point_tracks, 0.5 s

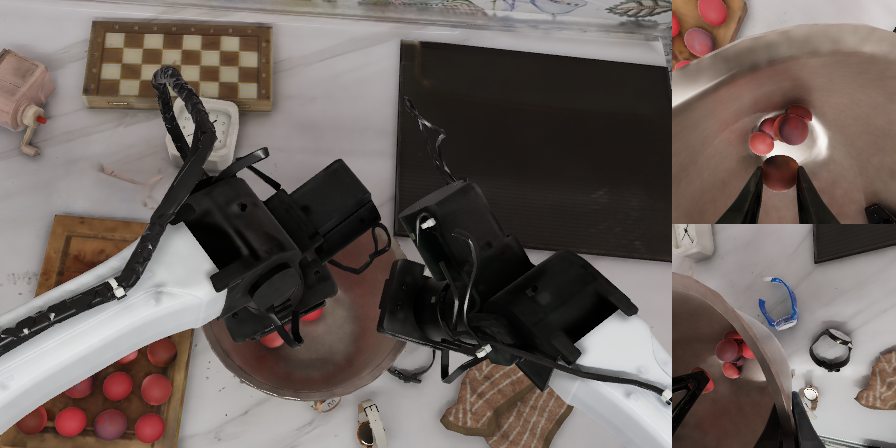R 63 84 746, -34 11 93, 91 30 30, 8. L -54 75 748, 3 25 97, 89 -45 9, 29. Camera 863, 8 -42 -90
0: (460.5, 308.7, 0.634)
1: (387.5, 305.8, 0.742)
2: (412.5, 313.3, 0.750)
10: (267.4, 278.5, 0.632)
11: (303.1, 288.9, 0.750)
12: (259.1, 311.6, 0.746)

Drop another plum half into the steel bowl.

0: (460.5, 308.6, 0.634)
1: (391.1, 306.8, 0.743)
2: (409.0, 312.2, 0.749)
10: (266.5, 277.7, 0.627)
11: (303.5, 287.4, 0.745)
12: (260.0, 310.0, 0.742)
